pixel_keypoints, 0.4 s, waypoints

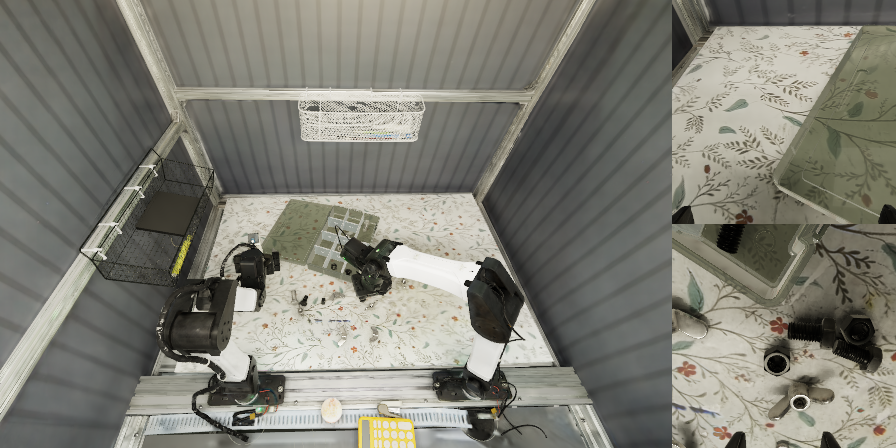R 97 211 854, -4 53 85, 97 -18 16, 37. L -268 101 947, -20 -42 88, 98 -8 19, 94. Camera 877, 0 -64 -77

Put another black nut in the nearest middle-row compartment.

R533585530518608526539602526 L421574500440541500406546500
